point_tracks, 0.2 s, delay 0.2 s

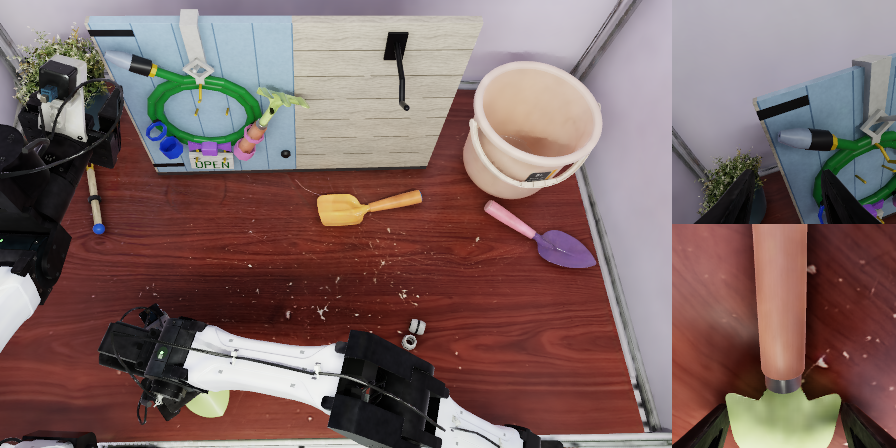R -219 241 810, -14 36 92, 77 -54 33, 78. L -310 -173 658, 14 -86 48, 95 26 19, 50. Camera 861, 5 -44 -90
0: (187.9, 369.1, 0.699)
1: (170.5, 396.5, 0.794)
2: (223.7, 356.9, 0.826)
10: (57.3, 165.3, 0.600)
11: (122.9, 98.4, 0.664)
12: (66.8, 81.4, 0.651)

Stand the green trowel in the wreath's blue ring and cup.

0: (187.7, 368.9, 0.697)
1: (183.3, 386.2, 0.800)
2: (210.3, 366.2, 0.816)
10: (57.4, 165.4, 0.600)
11: (123.3, 98.4, 0.665)
12: (66.4, 81.3, 0.651)
